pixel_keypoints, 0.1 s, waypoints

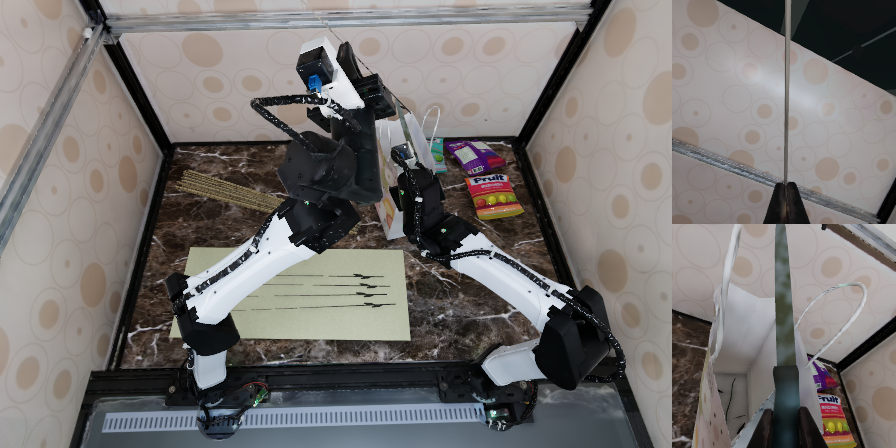R 177 -118 888, 13 -67 73, 89 -24 -38, 17. L 14 -224 535, -8 -98 20, 90 -15 -41, 1. Camera 985, 0 -53 -85

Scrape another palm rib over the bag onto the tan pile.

R578470467574422468582417475 L540393620537279621526283616
